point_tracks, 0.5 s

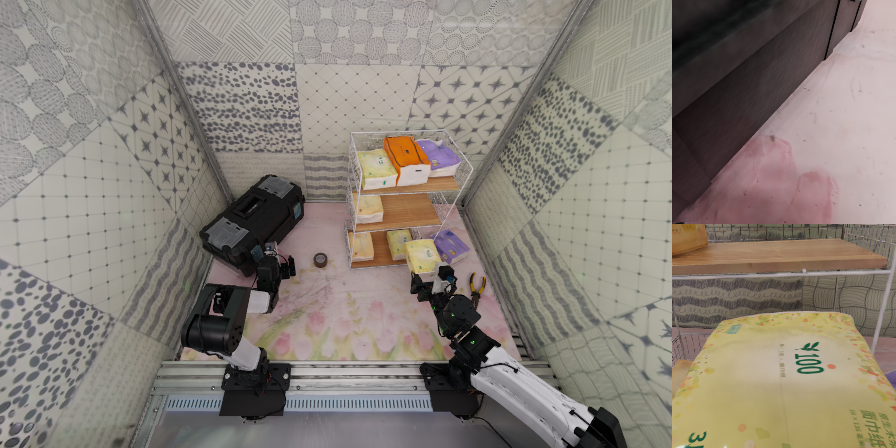R 286 145 782, -12 -72 69, 99 -8 9, 81. L -224 139 955, -7 -38 92, 100 -9 4, 93. Camera 892, 1 -63 -77
0: (442.0, 305.6, 0.700)
1: (411.0, 271.4, 0.778)
2: (441.5, 268.3, 0.787)
10: (273.0, 278.0, 0.844)
11: (292.7, 258.5, 0.957)
12: (263.3, 261.2, 0.952)

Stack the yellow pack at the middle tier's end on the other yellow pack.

0: (428.9, 289.8, 0.781)
1: (407.8, 258.6, 0.855)
2: (424.3, 257.0, 0.861)
10: (273.0, 278.0, 0.844)
11: (292.7, 258.5, 0.957)
12: (263.3, 261.1, 0.952)
